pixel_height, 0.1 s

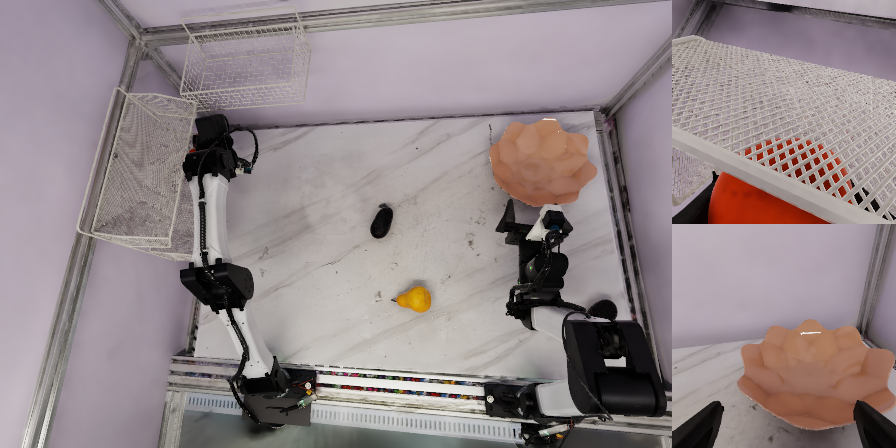R 322 854 273, 16 10 98, 98 6 -16, 93. L -494 778 416, -73 61 30, -16 28 -95, 71. Camera 977, -16 95 28, 99 16 0

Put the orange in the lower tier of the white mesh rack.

R532207124 L201163183499502497459
